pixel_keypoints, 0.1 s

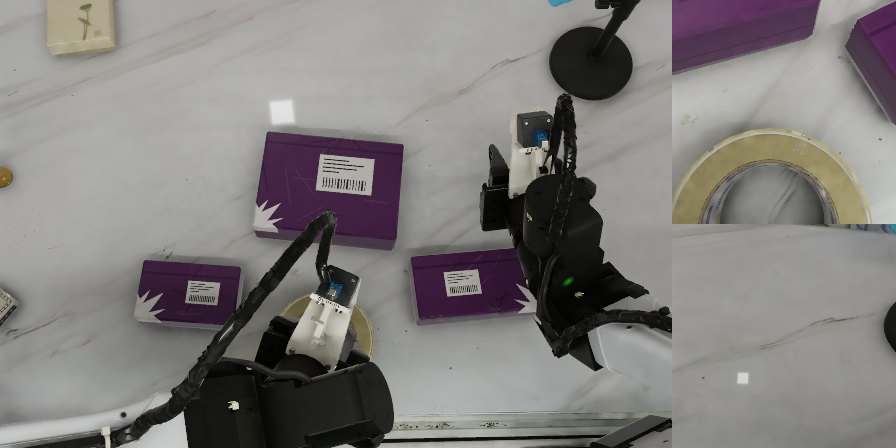R 206 -84 824, -7 -72 69, 99 -12 -2, 35. L -9 123 744, 26 -27 93, 91 38 -14, 56. Camera 851, 0 -35 -94

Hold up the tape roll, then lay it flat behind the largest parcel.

R701504501653398501695391501 L463766491527701493465661492
